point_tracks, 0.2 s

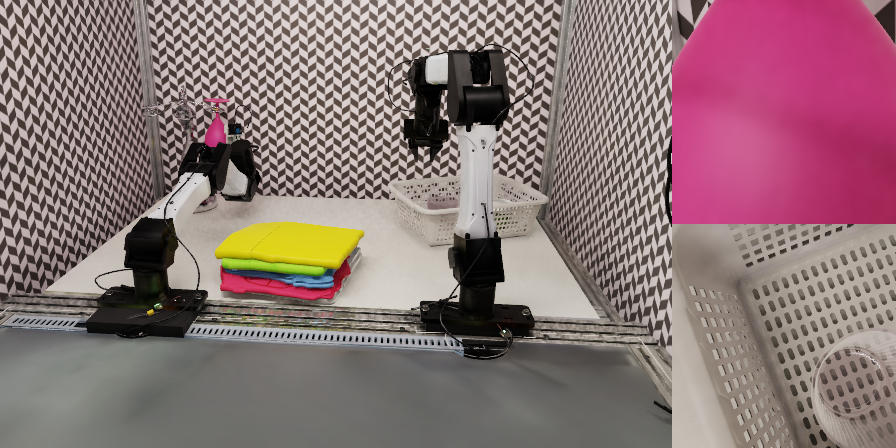R 212 -163 1395, 5 66 75, 100 3 -9, 27. L -350 -220 1722, -60 -49 64, 77 -15 61, 83. Camera 541, 0 -94 -34
0: (427.4, 117.0, 1.305)
1: (414.1, 156.4, 1.398)
2: (433.9, 156.8, 1.393)
10: (238.3, 167.3, 1.646)
11: (233.8, 148.9, 1.754)
12: (202.7, 151.4, 1.691)

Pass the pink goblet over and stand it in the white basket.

0: (427.4, 117.1, 1.305)
1: (414.1, 156.4, 1.398)
2: (433.9, 156.8, 1.393)
10: (237.7, 166.5, 1.652)
11: (232.6, 148.4, 1.759)
12: (203.2, 150.5, 1.699)
